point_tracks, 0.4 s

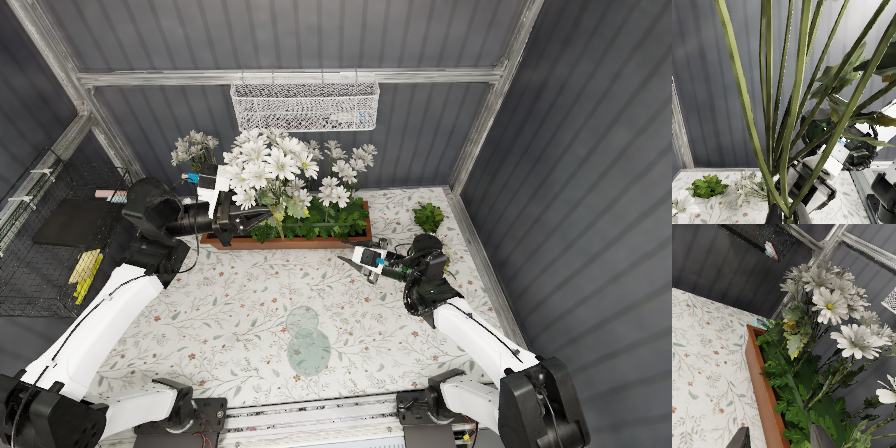R 22 62 726, -93 -27 26, 30 -95 8, 29. L -123 -26 576, 99 -13 3, 12 79 -61, 5. Camera 880, 2 -63 -78
0: (396.4, 266.8, 0.695)
1: (342.5, 261.2, 0.724)
2: (348.8, 240.8, 0.728)
10: (203.0, 218.1, 0.572)
11: (268.7, 215.0, 0.568)
12: (268.8, 204.8, 0.583)

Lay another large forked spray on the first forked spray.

0: (376.6, 267.0, 0.611)
1: (313.2, 265.8, 0.607)
2: (320.5, 241.9, 0.638)
10: (197.6, 220.5, 0.560)
11: (263.5, 222.6, 0.550)
12: (265.2, 212.6, 0.565)
